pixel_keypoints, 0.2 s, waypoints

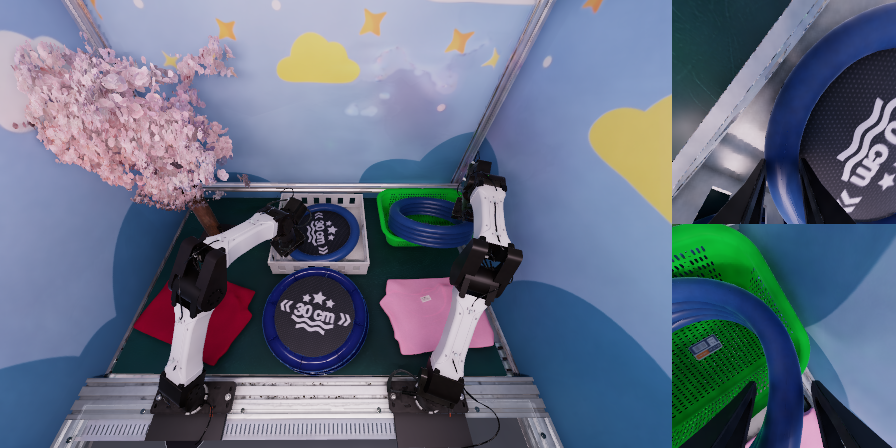R 464 -15 836, 41 37 83, 82 25 -51, 60. L -162 90 885, -2 41 91, 75 -60 29, 35. Camera 795, 1 -63 -77

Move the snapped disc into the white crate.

R636472501619490504649500498 L451521507460535503452544508
